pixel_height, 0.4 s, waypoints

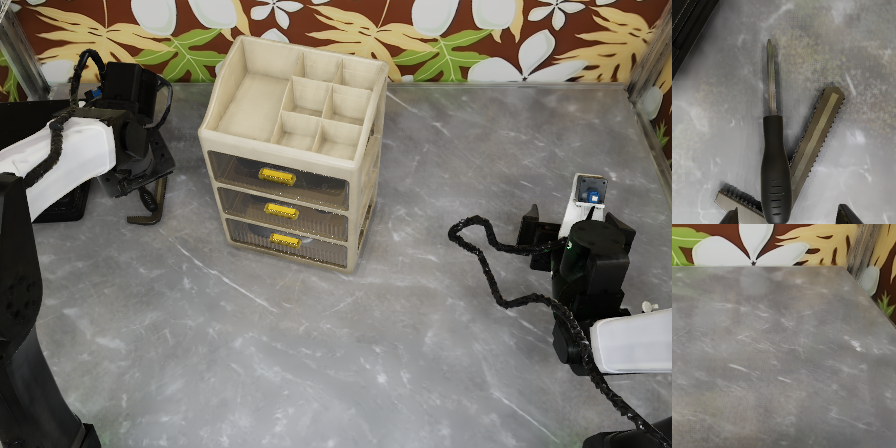R 332 676 484, 25 29 92, 97 -10 -23, 95. L -300 684 574, -24 84 49, 86 -5 51, 42. Camera 779, 0 82 57, 100 0 0

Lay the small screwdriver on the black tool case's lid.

L140173089485493498499
